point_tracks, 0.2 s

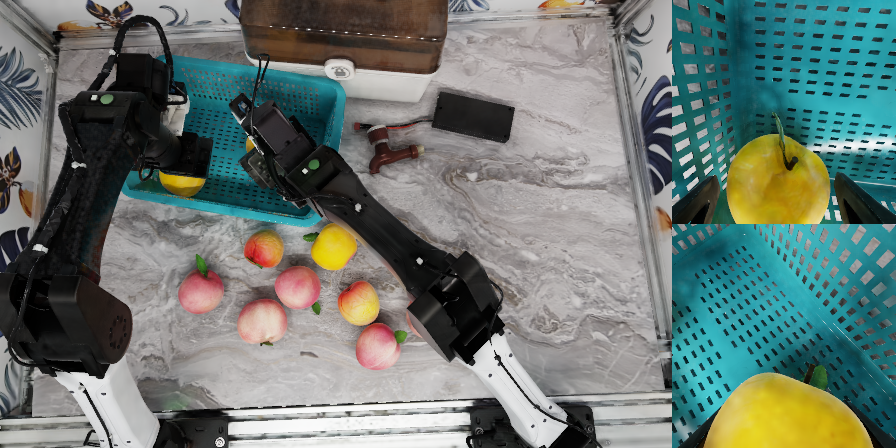R -123 -140 785, -40 -32 86, 74 -67 10, 76. L -275 -108 759, -5 9 99, 99 11 4, 87. Camera 787, -2 -18 -98
0: (288.8, 159.6, 0.682)
1: (248.6, 164.4, 0.781)
2: (288.3, 130.1, 0.790)
10: (155.5, 143.6, 0.640)
11: (210.6, 166.2, 0.762)
12: (149.5, 159.0, 0.757)

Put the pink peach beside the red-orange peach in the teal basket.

0: (286.2, 164.8, 0.693)
1: (244.2, 173.8, 0.792)
2: (288.8, 134.1, 0.804)
10: (143.5, 136.4, 0.591)
11: (204.1, 163.5, 0.712)
12: (139.6, 155.9, 0.708)
